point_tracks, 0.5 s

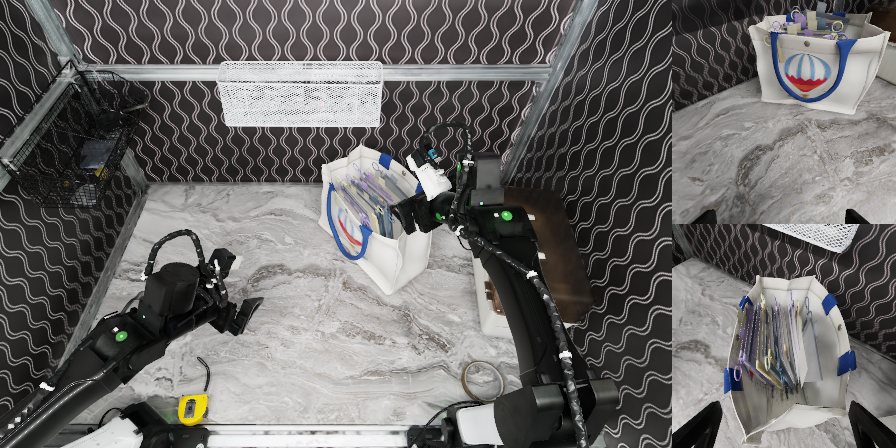R 158 -50 761, -39 -21 89, 85 -44 27, 93. L -191 129 755, 46 -18 87, 80 50 -32, 93. Camera 885, 0 -63 -78
0: (454.4, 209.8, 0.654)
1: (391.4, 211.4, 0.746)
2: (436.1, 187.5, 0.776)
10: (193.1, 311.7, 0.651)
11: (261.4, 305.0, 0.737)
12: (220.4, 273.2, 0.773)

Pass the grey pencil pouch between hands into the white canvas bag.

0: (457.7, 210.1, 0.644)
1: (392.5, 210.5, 0.734)
2: (438.3, 187.2, 0.767)
10: (193.1, 311.6, 0.651)
11: (261.5, 305.1, 0.737)
12: (220.4, 273.2, 0.773)
